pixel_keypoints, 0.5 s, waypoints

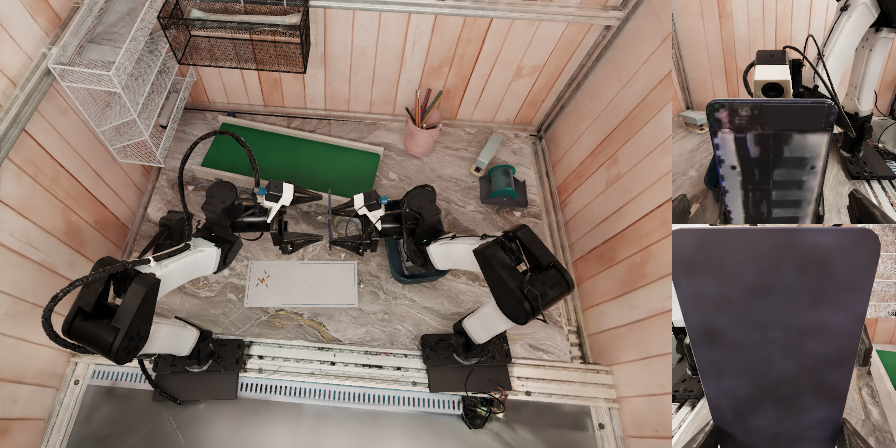R -3 6 833, -100 3 -1, -3 -87 49, 71. L -40 -14 797, 100 -2 2, 3 88 -48, 93. Camera 942, 0 -46 -89

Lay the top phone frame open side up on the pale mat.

R554501500499528504498481497 L433491503492528503490456503
